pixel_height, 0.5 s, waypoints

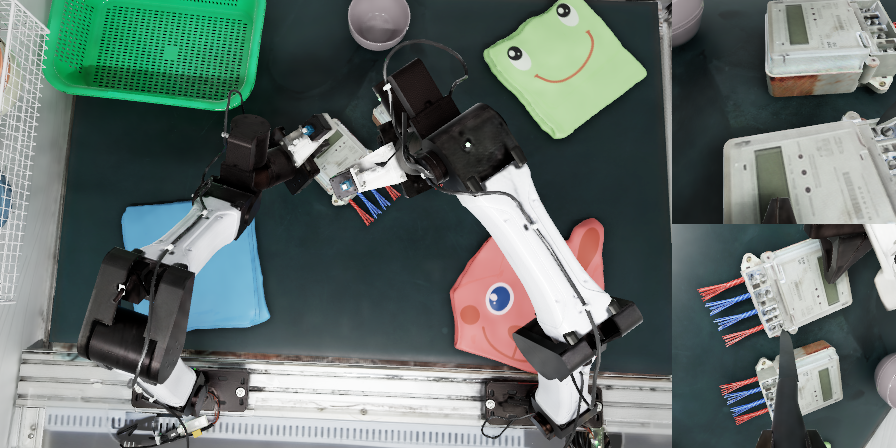R 86 725 198, -18 96 21, -40 -27 88, 18. L -27 877 255, 69 56 46, 54 2 -84, 0. Camera 940, 0 99 13, 100 0 0

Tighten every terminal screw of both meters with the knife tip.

R394156208492535507482 L321152055495499502500
